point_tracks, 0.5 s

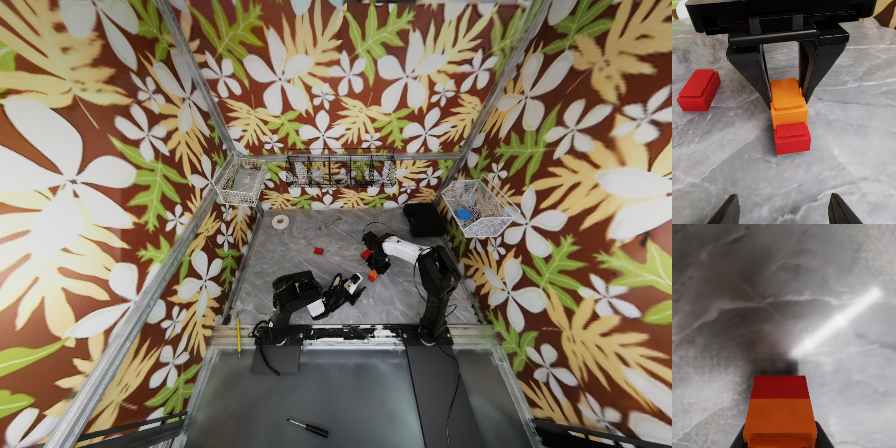R 199 236 935, 4 67 74, 73 49 -49, 30. L 112 284 884, 73 -26 63, 64 58 -50, 50. Camera 922, -2 -64 -77
0: (379.0, 258.5, 0.847)
1: (371.8, 268.5, 0.948)
2: (380.1, 274.6, 0.923)
10: (341.4, 297.2, 0.809)
11: (365.1, 290.0, 0.867)
12: (354.6, 278.8, 0.902)

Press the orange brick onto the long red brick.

0: (383.9, 249.3, 0.863)
1: (377.9, 261.9, 0.956)
2: (381.8, 262.5, 0.953)
10: (341.0, 298.3, 0.813)
11: (364.3, 291.4, 0.873)
12: (353.8, 280.1, 0.908)
